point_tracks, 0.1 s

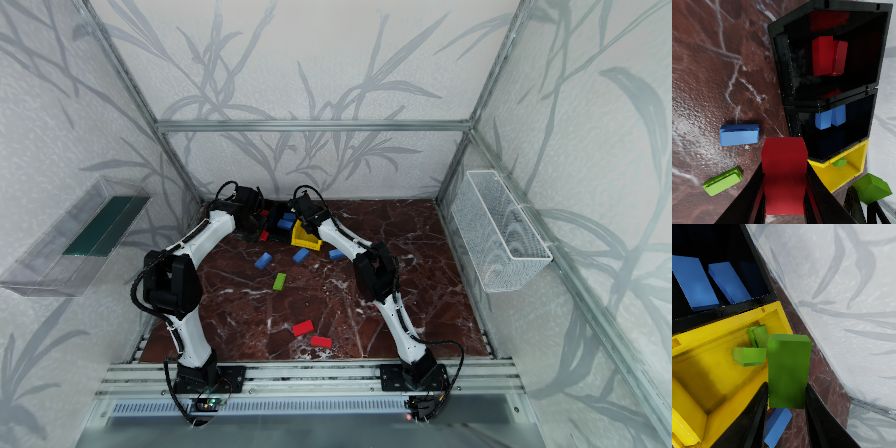R -76 -32 1003, 2 -18 98, 55 -82 -16, 31. L -286 36 939, 3 29 96, 39 -88 26, 31. Camera 881, 0 -63 -77
0: (313.9, 220.9, 0.885)
1: (313.6, 221.2, 1.007)
2: (320.5, 210.6, 0.999)
10: (247.5, 224.4, 0.824)
11: (262.3, 227.8, 0.946)
12: (256.0, 239.9, 0.932)

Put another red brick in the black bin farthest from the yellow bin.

0: (310.8, 217.8, 0.902)
1: (313.3, 213.8, 1.021)
2: (317.2, 208.2, 1.014)
10: (242.5, 210.9, 0.876)
11: (256.0, 214.6, 0.997)
12: (253.9, 221.5, 0.992)
